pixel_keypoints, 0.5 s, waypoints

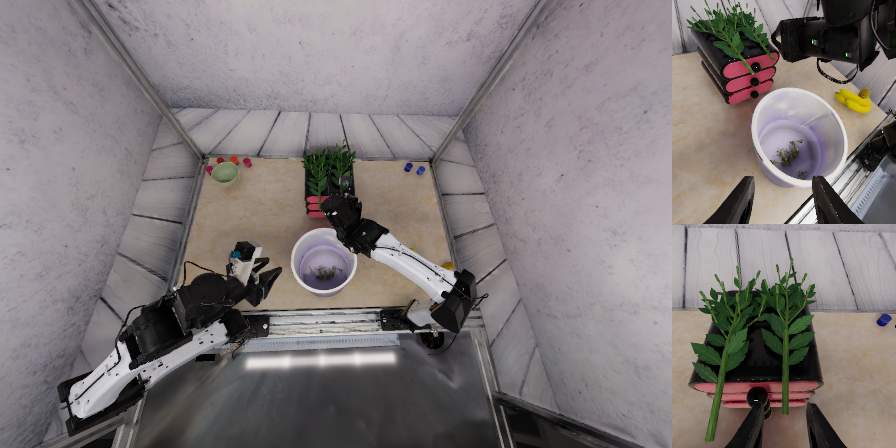R 23 -89 741, -4 -62 79, 100 0 5, 30. L -167 109 570, 57 -36 74, 80 44 -40, 40. Camera 900, 6 -40 -91

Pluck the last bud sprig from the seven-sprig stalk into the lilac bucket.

R511491481499458481517458483 L392605500445574497426554503
